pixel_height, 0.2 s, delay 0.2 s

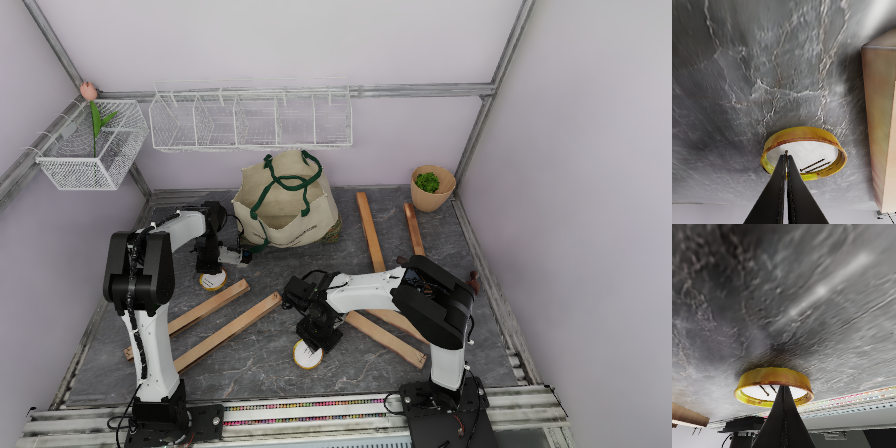R -41 834 269, -17 96 -21, 77 -1 -64, 0. L -359 834 496, -16 99 -3, 15 0 -99, 0. Camera 855, 1 77 64, 100 -2 0

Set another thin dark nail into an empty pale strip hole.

R316347039501500498499 L212269037498501500499
